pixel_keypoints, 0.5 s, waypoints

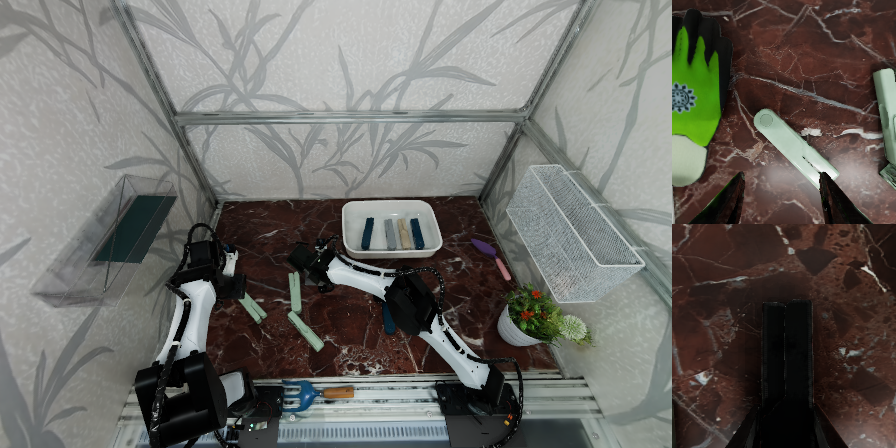R -45 176 979, 0 19 98, 100 -1 0, 32. L -298 188 833, 0 27 96, 100 -1 0, 54. Camera 882, -1 -64 -77

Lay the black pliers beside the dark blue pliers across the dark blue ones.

R485572488481573489493573489 L383591500413595500385595500
